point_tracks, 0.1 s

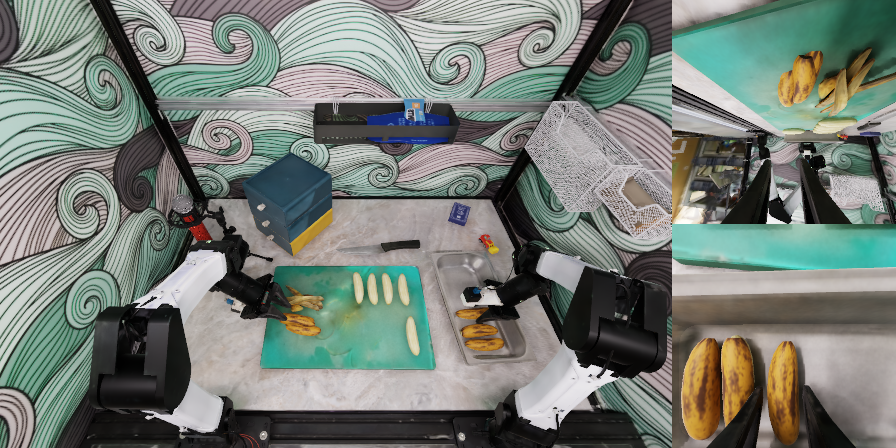R 391 244 803, -44 61 66, -6 -75 66, 42. L -128 213 710, 67 57 48, 17 -74 64, 29. Camera 799, 0 -65 -76
0: (513.4, 292.2, 0.724)
1: (481.4, 322.9, 0.783)
2: (472.9, 301.7, 0.823)
10: (243.7, 288.3, 0.653)
11: (286.8, 301.9, 0.726)
12: (281.0, 320.5, 0.694)

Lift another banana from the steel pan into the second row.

0: (511.4, 294.7, 0.732)
1: (480.2, 324.8, 0.792)
2: (471.9, 303.5, 0.833)
10: (243.7, 288.3, 0.653)
11: (286.8, 301.9, 0.726)
12: (281.0, 320.6, 0.694)
